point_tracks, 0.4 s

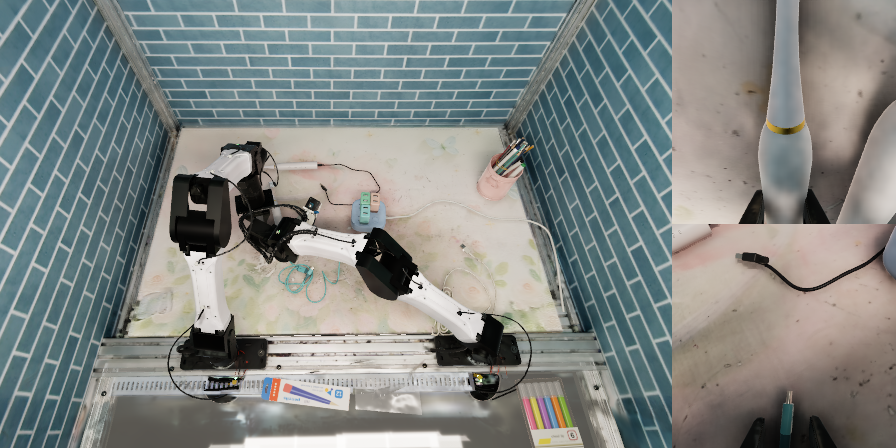R -78 7 1044, 27 -31 91, 88 46 -10, 26. L -216 -9 1041, 3 62 79, 97 -22 13, 23. Camera 930, 1 -49 -87
0: (293.4, 241.2, 0.934)
1: (302.1, 222.8, 1.046)
2: (316.0, 230.2, 1.041)
10: (251.7, 192.4, 0.947)
11: (268.2, 219.4, 1.044)
12: (253.2, 222.6, 1.038)

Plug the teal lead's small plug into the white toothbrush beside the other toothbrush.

0: (294.9, 240.0, 0.939)
1: (303.1, 222.9, 1.052)
2: (317.0, 230.6, 1.048)
10: (252.5, 193.5, 0.953)
11: (264.8, 221.5, 1.048)
12: (257.9, 222.9, 1.045)
